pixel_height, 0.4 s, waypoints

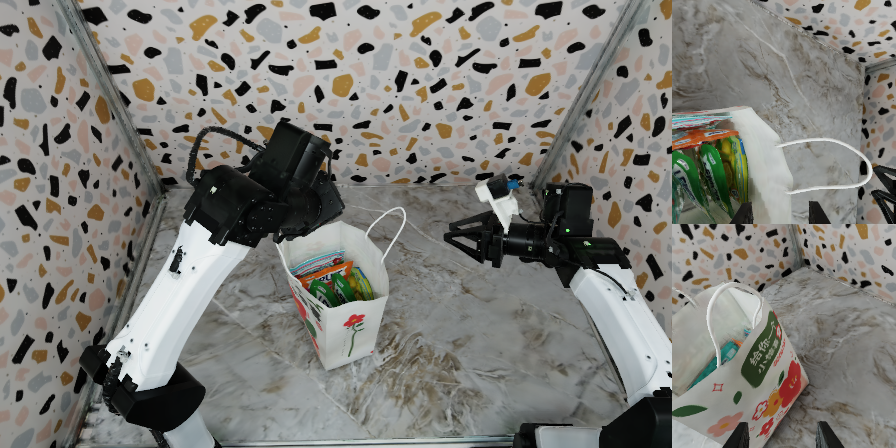R 217 574 450, -87 30 38, 47 30 83, 36. L -14 489 437, 35 70 62, 81 -56 18, 28. Camera 883, 0 77 63, 100 0 0

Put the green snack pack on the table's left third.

R448232329494484506499 L322229400487505496499
